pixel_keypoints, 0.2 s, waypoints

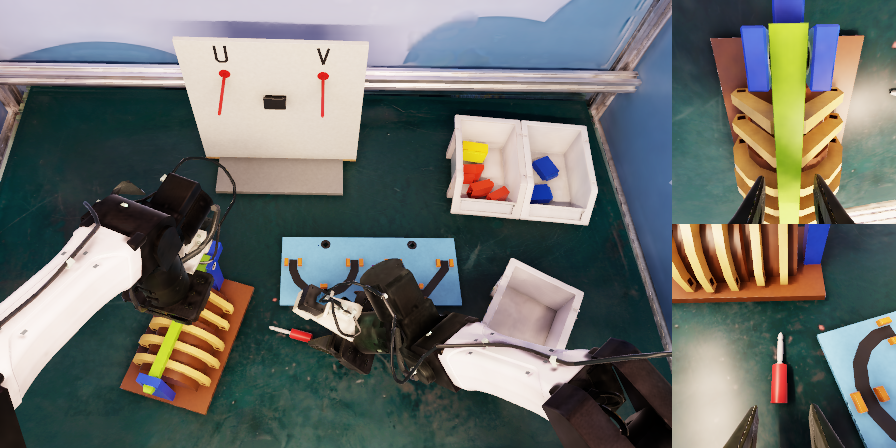R -23 165 838, -73 13 67, 29 -83 48, 34. L -223 123 794, -4 48 87, 96 26 -10, 35. Camera 859, 3 -48 -88

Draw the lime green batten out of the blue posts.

R550665493483692493494638495 L327579500366635500328619501
